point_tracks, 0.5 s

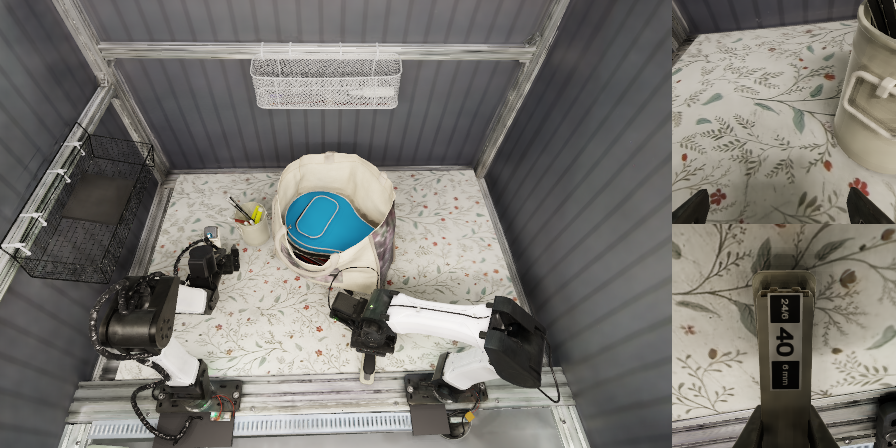R 88 313 896, 1 58 81, 99 12 -10, 25. L -350 73 1058, -12 -47 87, 99 1 14, 82. Camera 970, 1 -57 -82
0: (374.3, 331.4, 0.799)
1: (362.0, 345.9, 0.899)
2: (379.6, 348.6, 0.894)
10: (211.6, 272.1, 0.953)
11: (236.7, 248.4, 1.065)
12: (201.5, 248.5, 1.051)

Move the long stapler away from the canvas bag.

0: (402.2, 318.3, 0.750)
1: (388.7, 330.0, 0.856)
2: (397.0, 330.4, 0.856)
10: (207.1, 278.4, 0.911)
11: (233.2, 257.1, 1.024)
12: (206.6, 249.6, 1.011)
